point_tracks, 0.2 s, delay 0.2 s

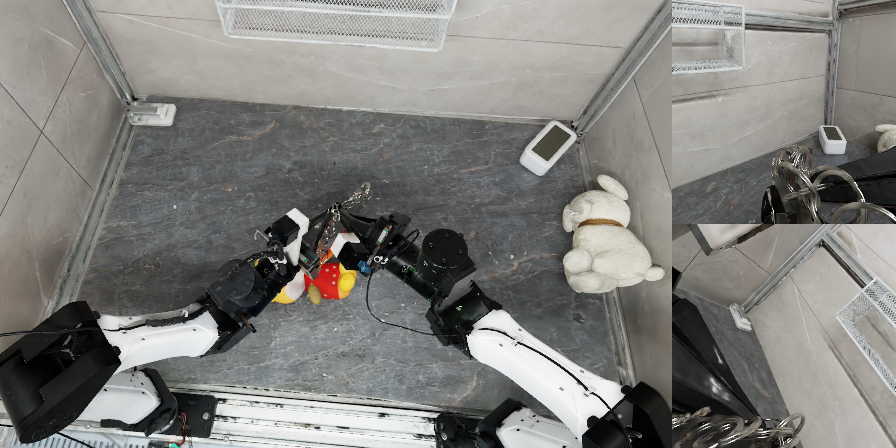R 16 -12 733, -76 -56 33, 43 -82 -38, 2. L -18 -9 753, 67 -71 21, 74 61 -27, 2. Camera 924, 1 -46 -89
0: (406.2, 260.2, 0.693)
1: (342.9, 222.3, 0.737)
2: (348.9, 211.2, 0.728)
10: (274.8, 271.9, 0.728)
11: (330.0, 222.8, 0.750)
12: (320.2, 214.7, 0.756)

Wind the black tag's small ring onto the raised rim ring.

0: (404.7, 258.6, 0.693)
1: (341.4, 221.5, 0.738)
2: (346.7, 211.2, 0.731)
10: (274.8, 271.9, 0.728)
11: (329.4, 222.3, 0.751)
12: (320.6, 215.0, 0.756)
